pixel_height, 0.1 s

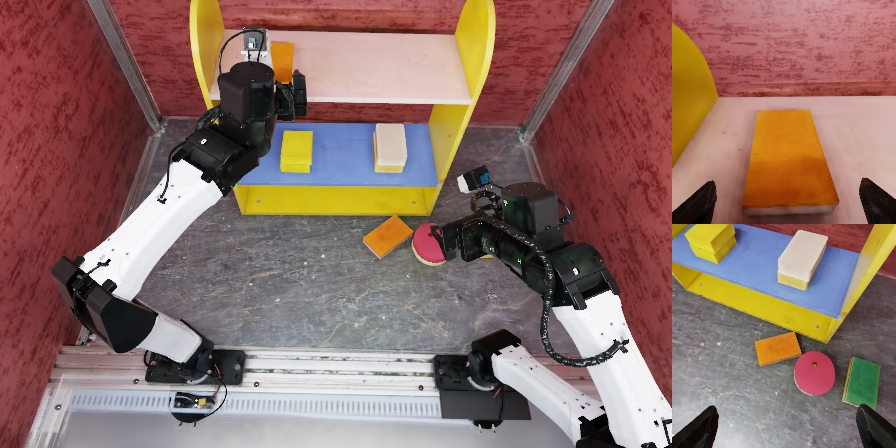R 237 630 397, -32 64 70, 91 0 41, 90. L -108 475 598, 3 17 98, 100 -1 -3, 91. Camera 923, 2 85 53, 100 -2 0

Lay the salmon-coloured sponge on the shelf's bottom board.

R458222293500500500501 L268088436497497502501
